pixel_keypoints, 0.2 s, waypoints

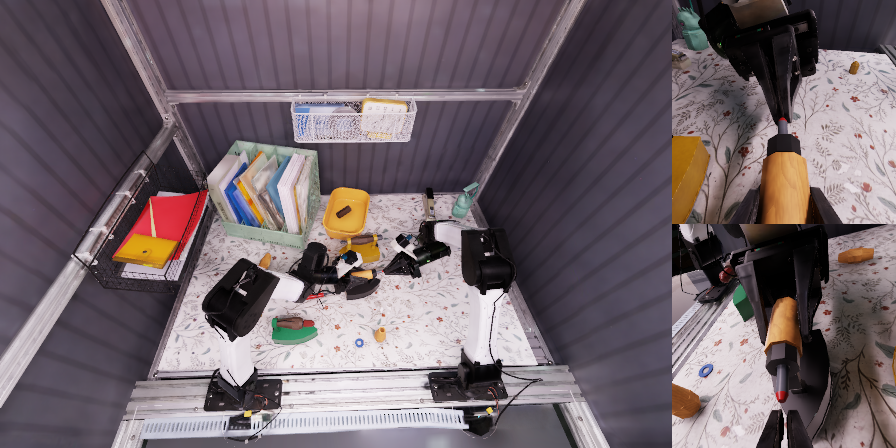R 168 151 888, -91 41 6, -19 -56 80, 1. L 83 165 877, 94 7 34, 17 76 -63, 28. Camera 883, 0 -63 -78

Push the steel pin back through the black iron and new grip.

R587548494554574491551564500 L490577500527585504524569497
